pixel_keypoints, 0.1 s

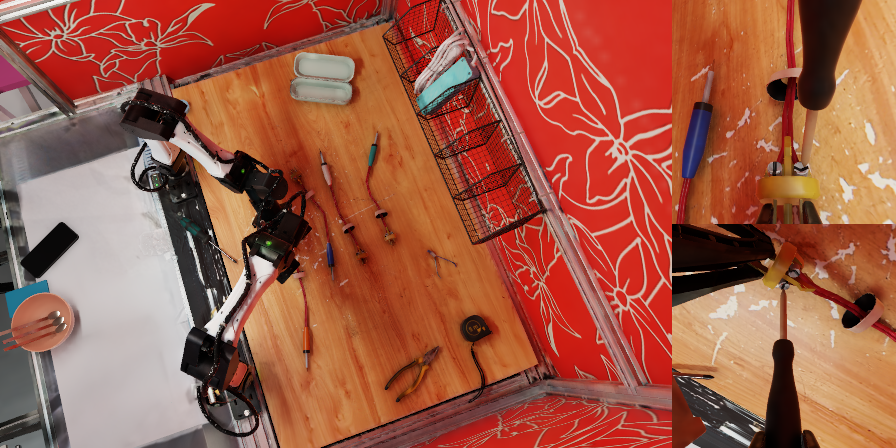R -154 97 1287, -14 16 98, 75 66 0, 18. L -133 39 1388, 41 79 45, -90 29 32, 14. Camera 1400, 1 -26 -97

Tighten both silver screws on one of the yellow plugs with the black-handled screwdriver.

R440552500435554500443563500 L430468500447523498454520502
